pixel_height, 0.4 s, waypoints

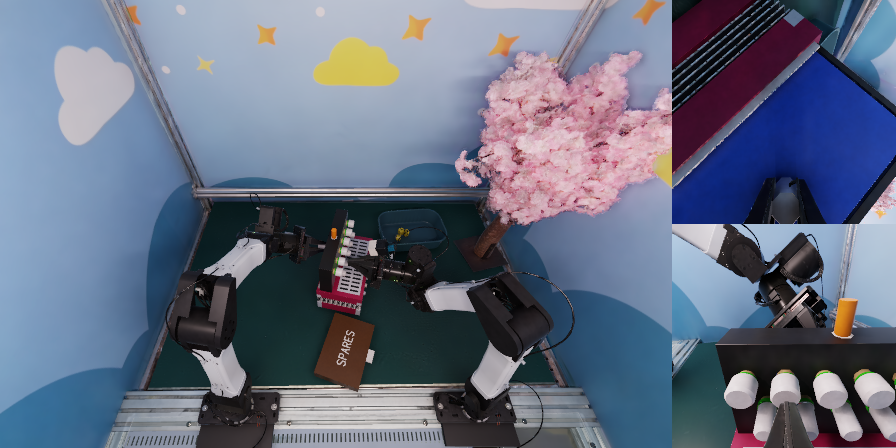R 52 703 455, -97 0 23, 23 1 97, 0. L -35 724 527, 87 44 24, 16 -70 69, 16. Camera 903, 1 76 65, 100 -1 0

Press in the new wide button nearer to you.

R351264195500499500500 L322246179500500500484
